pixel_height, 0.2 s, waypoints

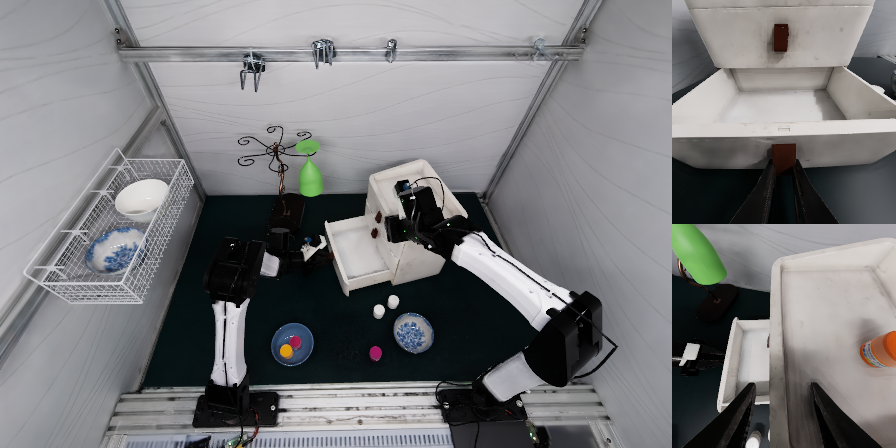R 170 626 532, -16 67 72, 97 -1 23, 54. L -24 843 558, 92 31 24, 26 1 -97, 15. Camera 879, 0 76 64, 100 0 0

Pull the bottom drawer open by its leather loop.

R401223285500486495501 L328259037500500500496
